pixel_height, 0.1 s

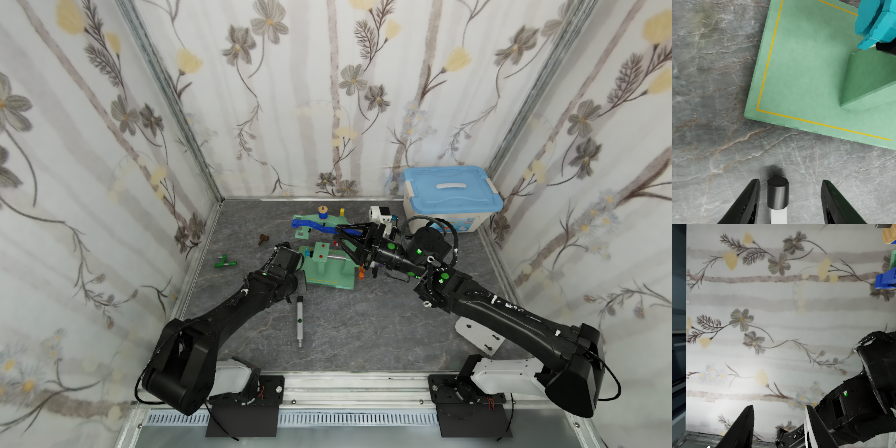R 11 489 369, -92 -12 37, -11 99 5, 34. L -128 814 414, 16 87 47, 98 -21 6, 42. Camera 897, 0 78 63, 100 0 0

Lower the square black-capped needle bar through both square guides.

R341234408500500500499 L297288083479504504499
